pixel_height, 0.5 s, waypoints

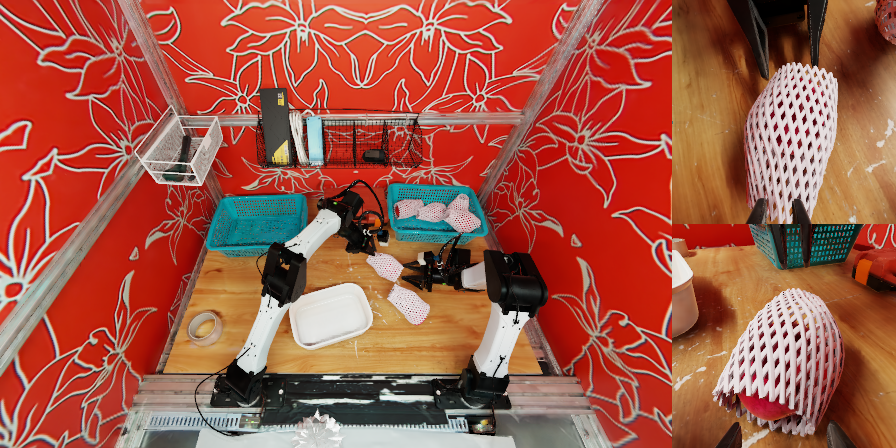R 241 839 485, -94 21 26, 27 1 96, 46. L 119 774 528, 64 76 -12, -34 14 -93, 17. Camera 875, -1 77 64, 100 1 0

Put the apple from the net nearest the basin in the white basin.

R406272036500500500499 L370252083482511476568
